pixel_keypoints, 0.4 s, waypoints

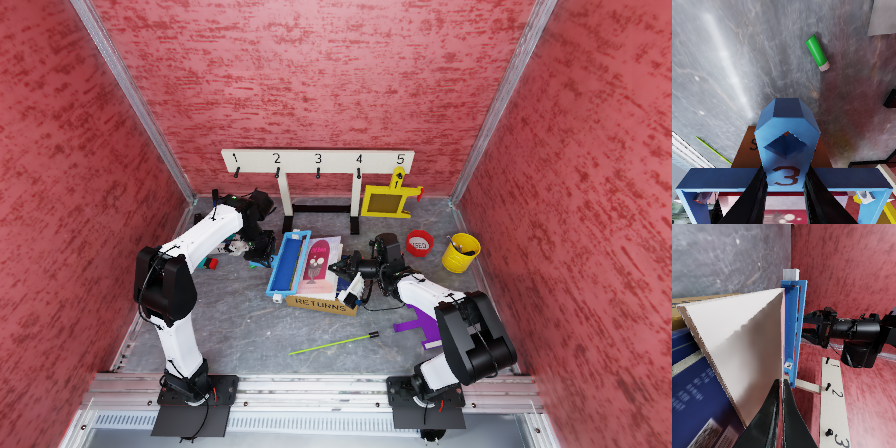R -9 132 820, -93 4 36, -31 -63 -71, 2. L -210 113 875, 17 64 75, 14 -77 63, 34. Camera 881, 0 -63 -77

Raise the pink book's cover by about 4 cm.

R536568500497569495496565503 L419519497435549486433558510
